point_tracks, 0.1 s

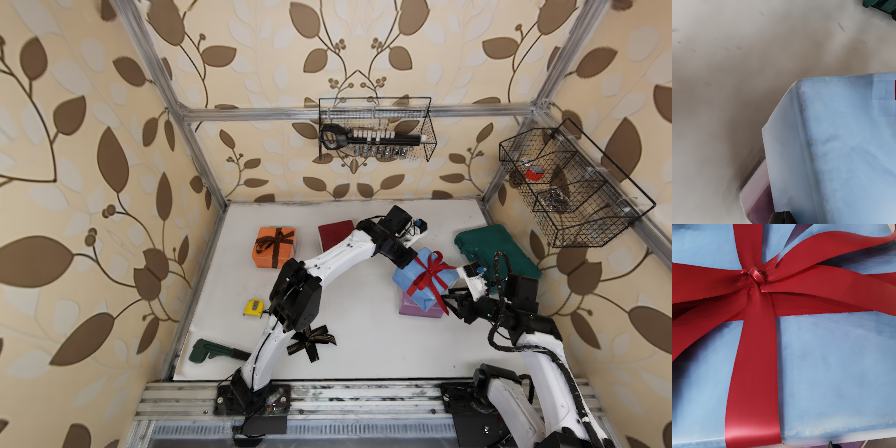R 318 202 784, -58 -9 81, 80 -24 55, 41. L 228 109 868, 61 38 69, 49 50 -71, 0. Camera 885, -2 -63 -77
0: (492.3, 310.0, 0.686)
1: (442.0, 299.6, 0.767)
2: (454.5, 291.4, 0.800)
10: (390.5, 246.4, 0.785)
11: (410.9, 260.8, 0.861)
12: (406.6, 257.0, 0.875)

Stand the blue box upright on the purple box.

0: (489.6, 310.4, 0.696)
1: (438.7, 301.0, 0.766)
2: (449.1, 290.9, 0.802)
10: (397.2, 255.1, 0.796)
11: (418.8, 270.1, 0.865)
12: (414.6, 266.2, 0.880)
